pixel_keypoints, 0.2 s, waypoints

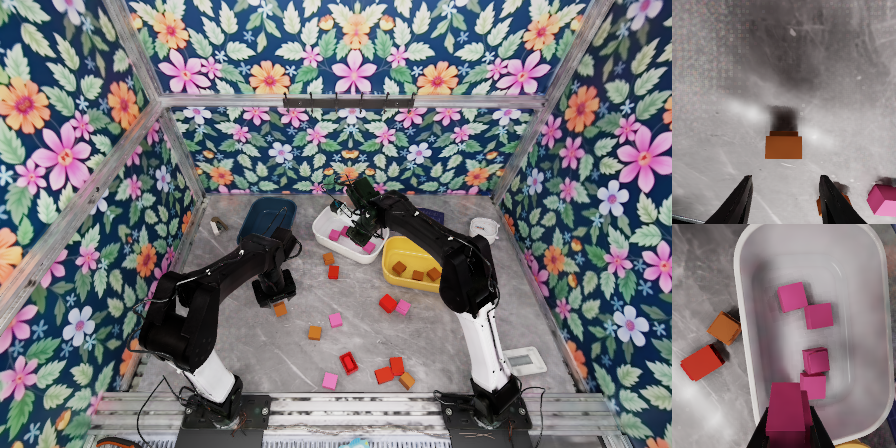R 64 34 964, -21 31 93, 59 -71 37, 22. L -160 214 878, 0 65 76, 92 -30 26, 51. Camera 875, 0 -65 -76

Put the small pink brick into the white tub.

R529496544514514545518507535 L436581500456606501430622499
